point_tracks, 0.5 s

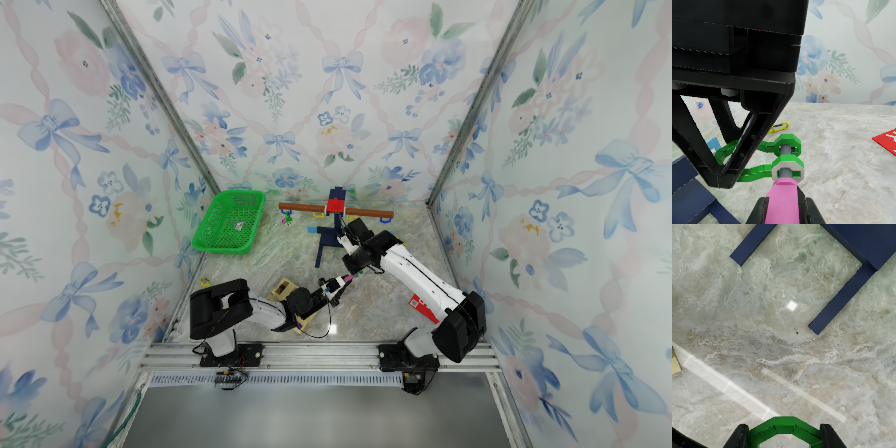R 59 141 789, -22 35 91, 82 -44 36, 37. L 39 197 771, 82 -45 35, 56 77 -30, 19. Camera 898, 0 -63 -78
0: (363.5, 256.0, 0.679)
1: (346.1, 267.3, 0.778)
2: (358.7, 259.3, 0.799)
10: (318.1, 299.6, 0.729)
11: (350.2, 284.8, 0.765)
12: (343.8, 275.3, 0.777)

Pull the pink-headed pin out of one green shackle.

0: (367.7, 253.3, 0.685)
1: (351.2, 263.9, 0.786)
2: (361.3, 257.5, 0.803)
10: (318.1, 299.6, 0.729)
11: (349.4, 283.5, 0.767)
12: (344.7, 276.6, 0.776)
